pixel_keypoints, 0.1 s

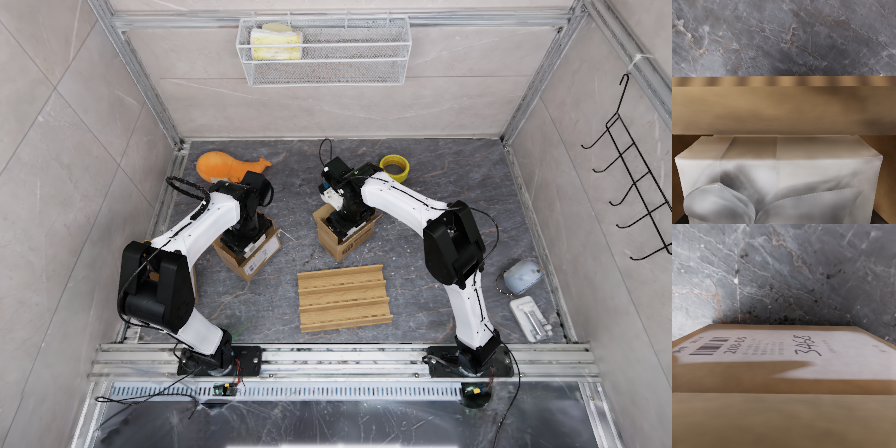R 33 6 974, -9 41 91, 74 -58 33, 72. L -233 47 931, -16 41 90, 60 -68 42, 73. Camera 922, -1 -51 -86

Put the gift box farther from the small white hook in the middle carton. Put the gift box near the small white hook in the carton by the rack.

R518475498499515501521489498 L412504517425515513404547518
